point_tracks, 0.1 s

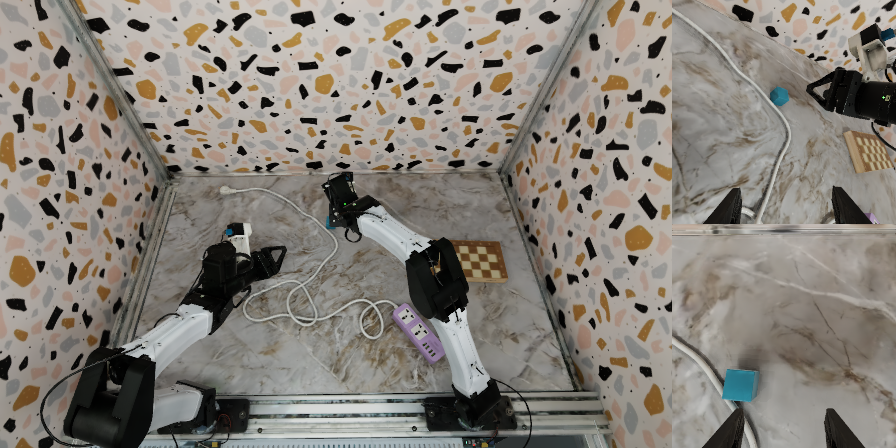R 32 -31 1081, -1 -6 100, 100 -1 1, 53. L -155 72 937, 52 -39 76, 74 -23 -63, 59. Camera 964, -1 -57 -82
0: (348.6, 215.1, 0.962)
1: (334.3, 213.6, 1.081)
2: (359.4, 213.3, 1.082)
10: (240.4, 276.4, 0.846)
11: (284.7, 249.8, 0.912)
12: (264.7, 255.5, 0.962)

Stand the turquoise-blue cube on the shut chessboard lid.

0: (345.9, 213.1, 0.961)
1: (333.6, 210.0, 1.081)
2: (358.9, 210.4, 1.079)
10: (240.4, 276.4, 0.846)
11: (284.6, 249.9, 0.913)
12: (264.9, 255.5, 0.961)
